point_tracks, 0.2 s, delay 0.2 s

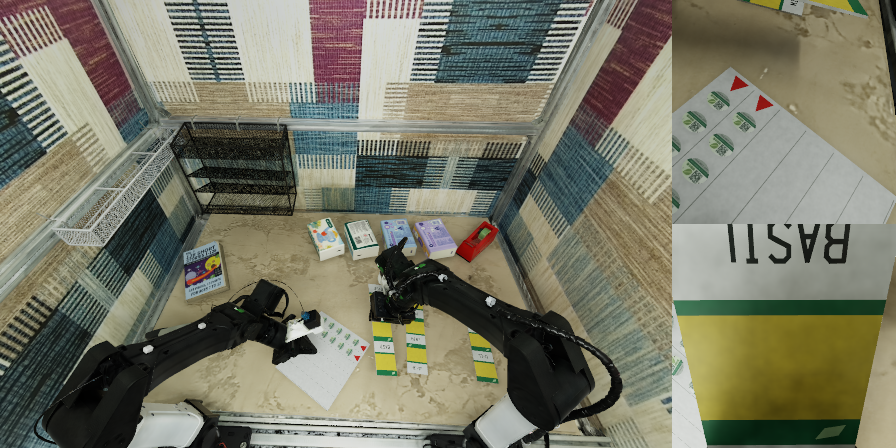R 119 247 788, -26 60 76, 97 14 21, 51. L -60 311 739, 75 51 42, 3 60 -80, 0. Camera 834, -1 -69 -72
0: (400.2, 299.7, 0.696)
1: (368.4, 317.1, 0.780)
2: (393.6, 319.2, 0.795)
10: (270.7, 332.5, 0.689)
11: (311.4, 354.0, 0.732)
12: (311.6, 346.4, 0.747)

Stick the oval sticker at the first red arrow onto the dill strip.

0: (398.0, 304.6, 0.709)
1: (376.3, 324.7, 0.798)
2: (400.5, 327.6, 0.797)
10: (270.0, 344.8, 0.683)
11: (307.3, 365.1, 0.737)
12: (307.8, 356.9, 0.752)
